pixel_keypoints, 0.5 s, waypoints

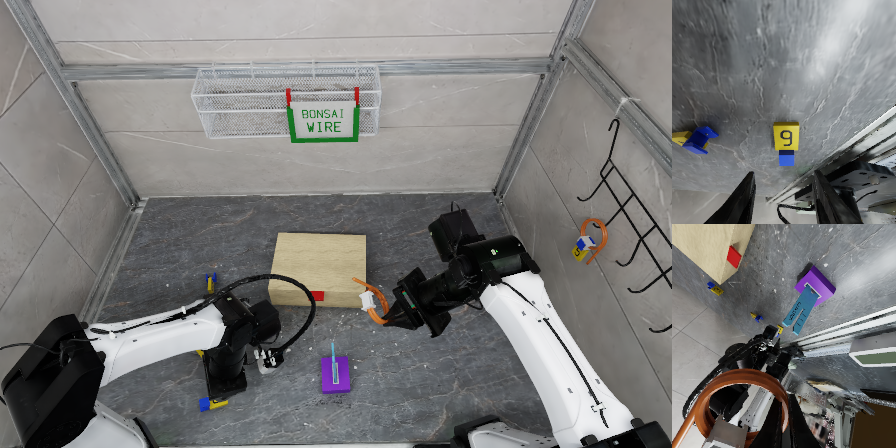R 92 164 675, -64 49 59, 53 84 -12, 7. L -235 331 793, -28 71 65, 36 70 -61, 45. Camera 885, -1 -65 -76

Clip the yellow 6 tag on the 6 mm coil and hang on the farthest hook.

R613576475543596460549612468 L390699499388768496381718501
